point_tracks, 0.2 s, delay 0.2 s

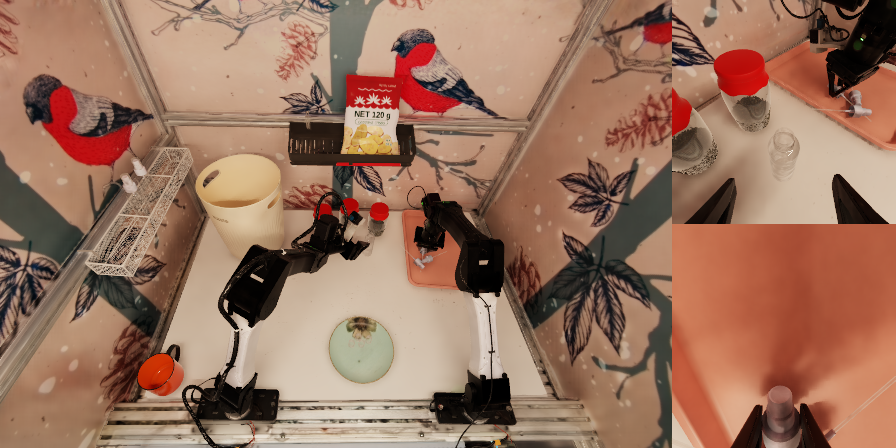R 328 92 1113, 0 55 83, 96 23 -16, 25. L 76 50 1006, 71 -12 70, 61 61 -51, 66. Camera 916, 3 -66 -75
0: (432.3, 231.6, 1.013)
1: (417.7, 247.3, 1.116)
2: (429.9, 250.2, 1.109)
10: (333.3, 244.6, 0.922)
11: (366.9, 246.9, 0.984)
12: (350.6, 230.8, 1.028)

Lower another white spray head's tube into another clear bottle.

0: (433.8, 224.4, 1.015)
1: (422.0, 236.0, 1.128)
2: (430.1, 237.9, 1.123)
10: (333.3, 244.6, 0.922)
11: (366.9, 246.9, 0.984)
12: (350.5, 230.8, 1.028)
